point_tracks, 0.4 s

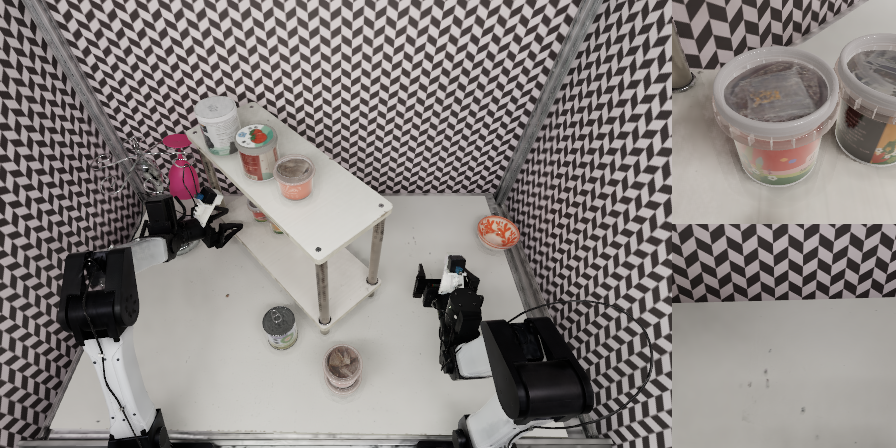R 252 110 890, 3 -64 77, 100 2 -2, 90. L -284 -13 1002, 70 -26 66, 66 58 -47, 69. Camera 883, -1 -64 -77
0: (451.0, 310.7, 0.798)
1: (417.7, 269.0, 0.892)
2: (463.9, 270.3, 0.889)
10: (188.0, 231.4, 0.922)
11: (239.9, 228.8, 0.981)
12: (222.5, 210.0, 1.023)

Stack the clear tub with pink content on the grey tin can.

10: (205.9, 230.0, 0.961)
11: (254.5, 227.0, 1.020)
12: (236.9, 209.3, 1.062)
